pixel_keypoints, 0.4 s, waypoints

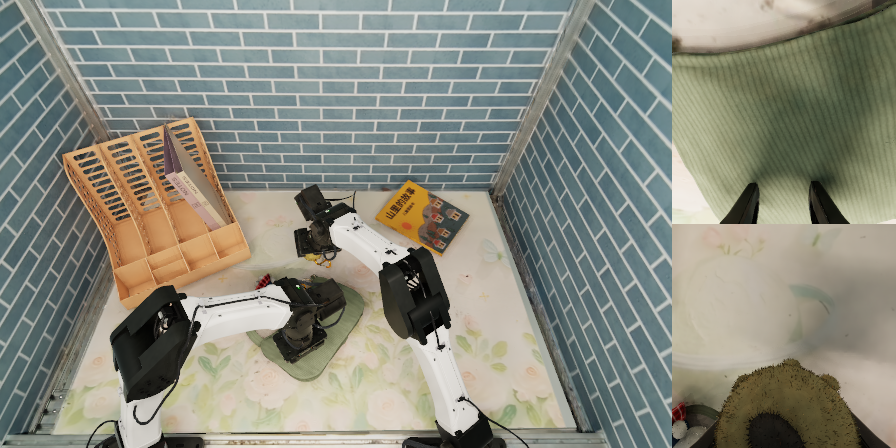R -60 61 1009, -22 28 93, 96 -11 26, 63. L -77 291 872, -1 62 78, 84 -42 34, 37. Camera 891, 0 -64 -77

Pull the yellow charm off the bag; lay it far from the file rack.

R511531477484546479512540480 L461650485474674486455692488
